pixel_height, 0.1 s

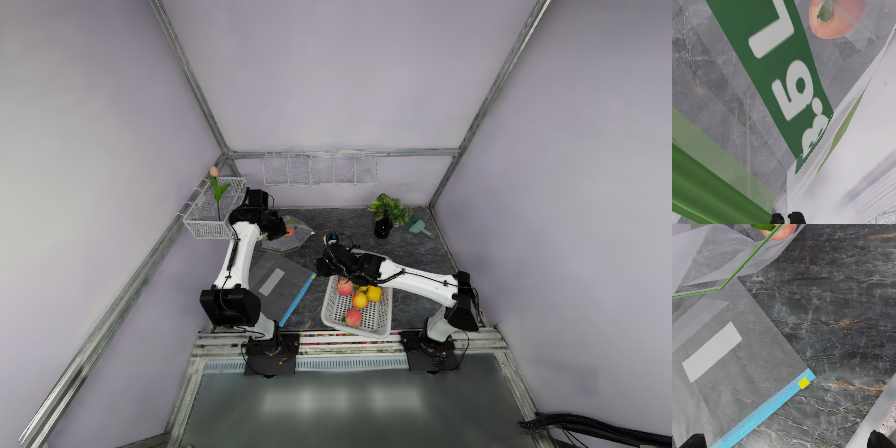R -42 653 355, -51 67 54, 85 33 41, 79. L -215 617 488, 24 84 49, -36 -39 85, 1. Camera 884, 0 77 64, 100 0 0

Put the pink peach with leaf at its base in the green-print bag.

R334273211478503489500 L284228267500500500499
